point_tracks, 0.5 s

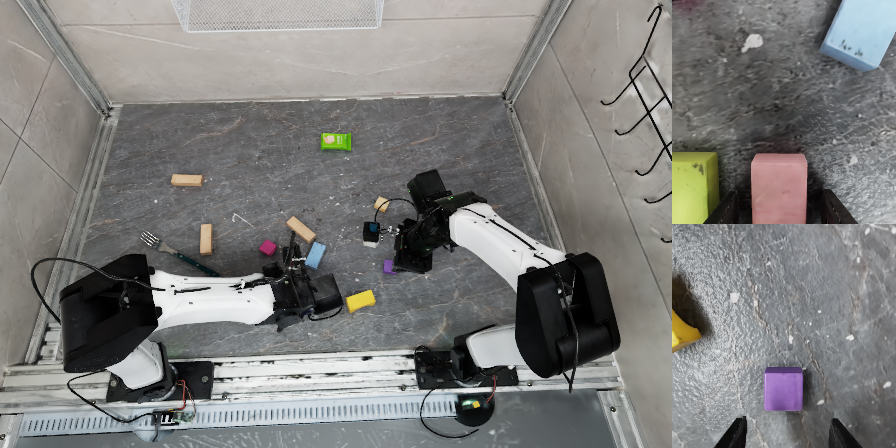R 136 75 873, -34 41 85, 14 -87 48, 48. L -89 172 865, -4 14 99, 100 -3 5, 47. Camera 862, 1 -47 -88
0: (427.1, 237.3, 0.772)
1: (397.1, 272.8, 0.857)
2: (399.1, 244.4, 0.890)
10: (291.1, 306.7, 0.747)
11: (310.3, 302.6, 0.867)
12: (279.3, 304.0, 0.864)

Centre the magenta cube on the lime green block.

0: (427.1, 237.3, 0.772)
1: (397.1, 272.8, 0.857)
2: (399.1, 244.6, 0.889)
10: (276.0, 277.2, 0.699)
11: (302.8, 279.9, 0.816)
12: (270.1, 275.8, 0.820)
